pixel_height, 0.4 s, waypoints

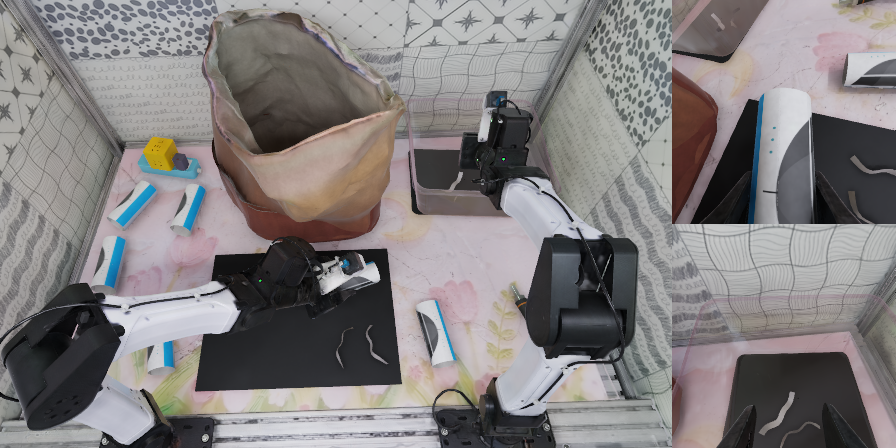R 283 643 620, 7 49 87, 100 -1 -8, 44. L -4 744 346, 68 62 39, 34 20 -92, 41. Camera 850, -2 84 54, 100 3 0

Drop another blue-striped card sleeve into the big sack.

R481194193499494500501 L332270232506491488499
